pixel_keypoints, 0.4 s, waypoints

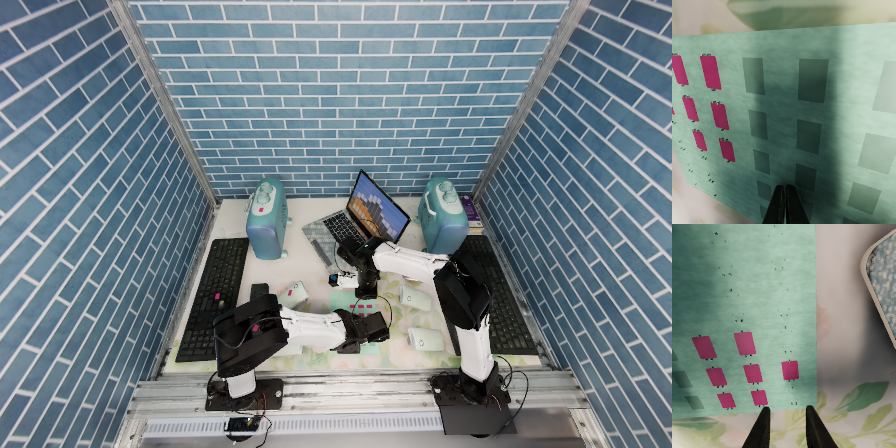R 95 229 904, 2 64 77, 9 -77 63, 24. L 37 331 857, 3 25 97, 1 97 -25, 0. Camera 884, 0 -64 -77

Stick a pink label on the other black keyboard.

R528580519525617514525595521 L512667505512666503512656504
